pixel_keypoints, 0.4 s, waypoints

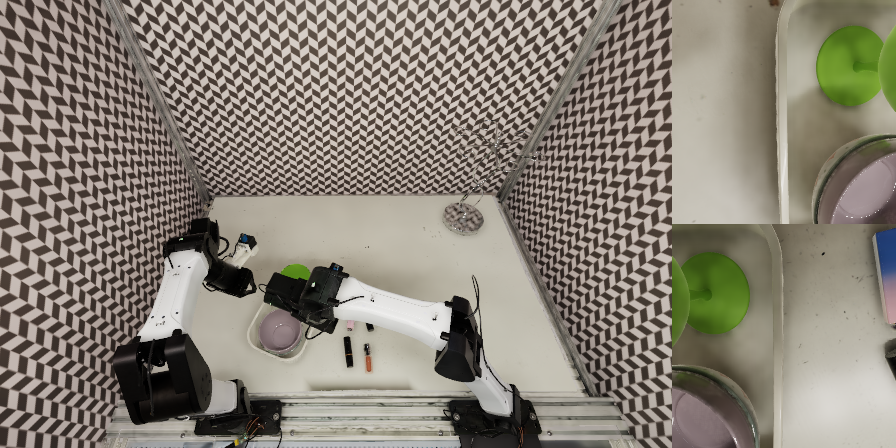R -45 220 755, -4 35 94, 92 39 -11, 25. L -228 166 799, 32 46 83, 90 14 -42, 25. Camera 876, -2 -63 -77

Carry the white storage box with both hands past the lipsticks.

R482624478473624481490635483 L383571492420597491405590496
